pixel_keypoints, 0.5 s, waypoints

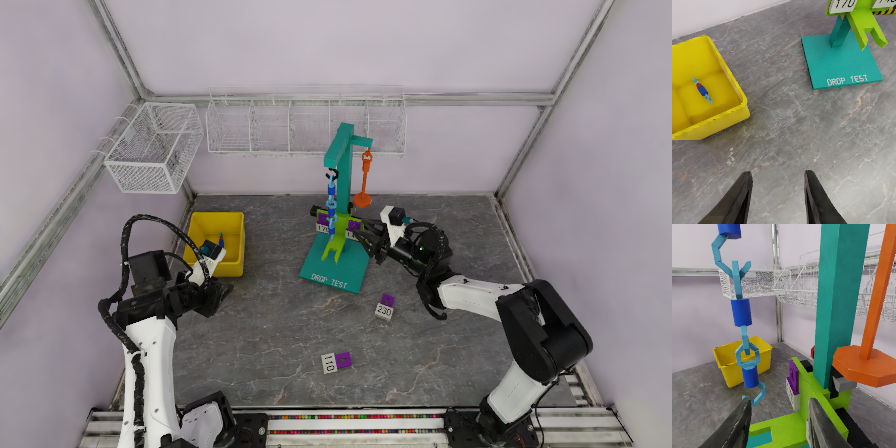R 65 10 807, -83 -48 29, 55 -62 56, 41. L -269 142 752, 30 -4 95, 90 35 -26, 40. Camera 877, 1 -63 -77

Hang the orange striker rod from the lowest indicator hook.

R573493364529448424555434410 L347611500397599499374582501
